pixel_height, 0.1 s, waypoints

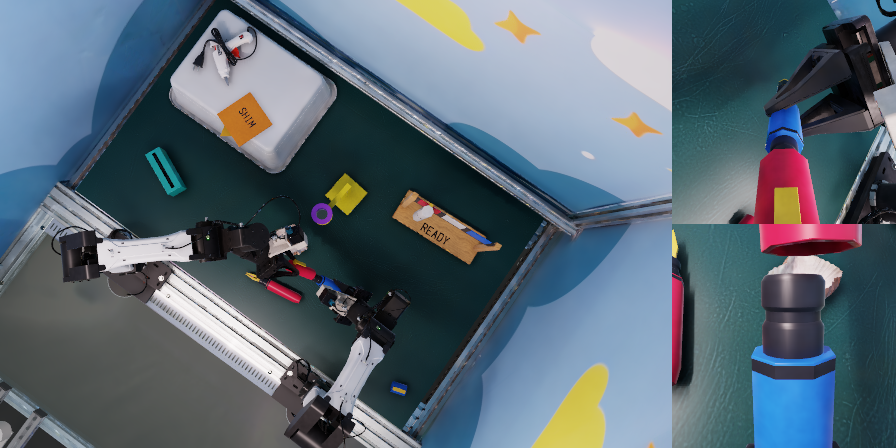R -4 1367 -64, -58 61 54, 56 -18 81, 26. L -102 1285 -13, 73 58 -36, 11 -62 -78, 27. Camera 1471, 0 100 7, 100 0 0

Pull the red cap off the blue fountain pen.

R335288101502498504474 L287267194500503500473
